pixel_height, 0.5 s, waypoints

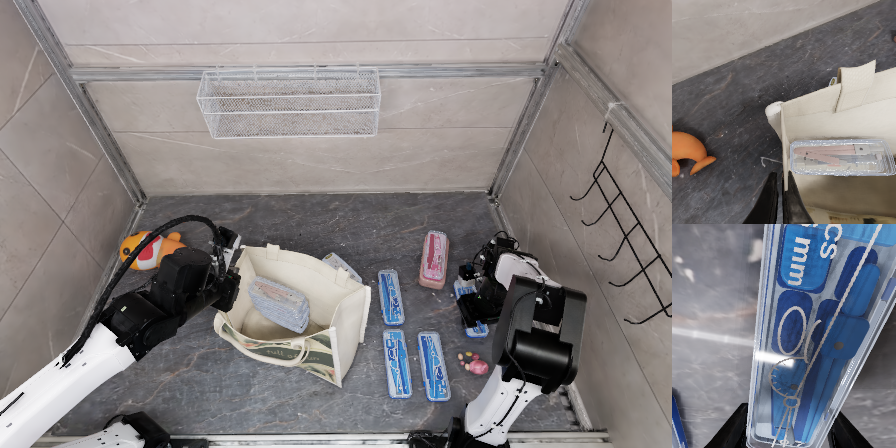R 335 856 410, -1 100 -3, 98 2 18, 55. L -217 651 423, 23 61 76, 91 13 -39, 3. Camera 886, -1 76 65, 100 1 0

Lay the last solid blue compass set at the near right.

R477323018503499498493 L232272235500500500497
